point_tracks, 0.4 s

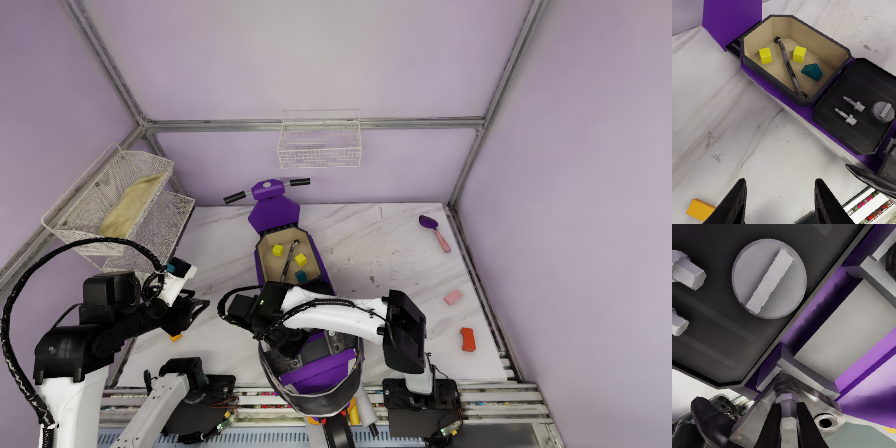R -116 308 694, 2 65 76, 84 41 -36, 12. L -323 176 640, 37 -3 93, 87 38 -33, 42. Camera 869, -1 -65 -76
0: (282.0, 329.0, 0.602)
1: (285.1, 342.4, 0.700)
2: (294.9, 349.6, 0.688)
10: (144.9, 317.3, 0.528)
11: (206.5, 305.6, 0.630)
12: (188.1, 293.3, 0.650)

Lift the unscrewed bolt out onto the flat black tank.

0: (281.0, 329.3, 0.602)
1: (285.2, 345.7, 0.694)
2: (292.9, 346.7, 0.692)
10: (144.8, 317.2, 0.528)
11: (206.5, 305.6, 0.629)
12: (188.1, 293.3, 0.650)
